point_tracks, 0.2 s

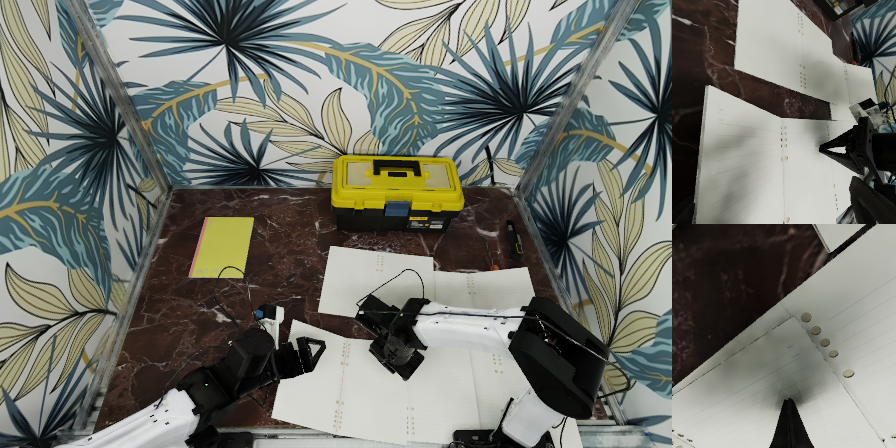R 125 324 868, -4 61 79, 73 56 -40, 0. L -64 269 811, 63 -5 77, 71 -35 -61, 95. Camera 897, 1 -62 -78
0: (399.7, 346.5, 0.773)
1: (387.2, 361.9, 0.872)
2: (394.0, 368.1, 0.864)
10: (262.0, 369.2, 0.718)
11: (324.5, 345.5, 0.776)
12: (288.9, 353.3, 0.846)

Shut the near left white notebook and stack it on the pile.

0: (398.6, 352.4, 0.790)
1: (387.9, 368.3, 0.887)
2: (394.7, 374.3, 0.879)
10: (262.2, 368.4, 0.716)
11: (324.9, 344.5, 0.773)
12: (289.5, 352.1, 0.843)
